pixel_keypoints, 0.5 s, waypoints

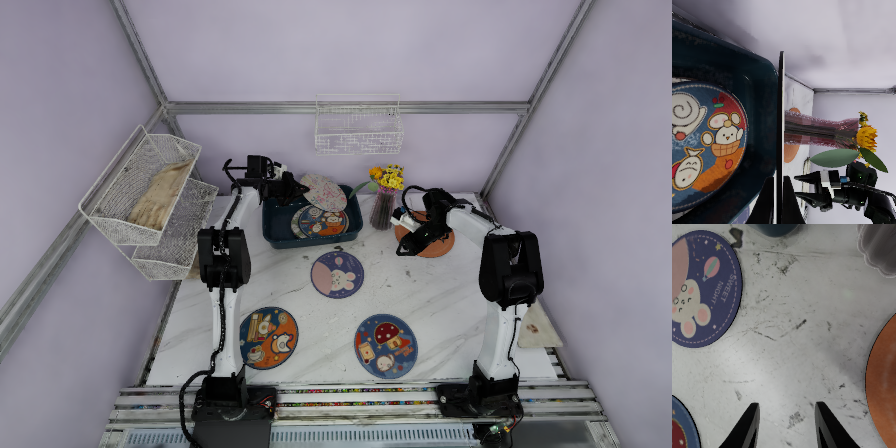R 217 83 964, -48 50 72, 65 -35 67, 39. L -101 -113 995, 78 -4 62, 47 -61 -64, 3. Camera 877, 0 -64 -77

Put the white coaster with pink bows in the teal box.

R593512500563543503570534497 L440473559473471549470481554
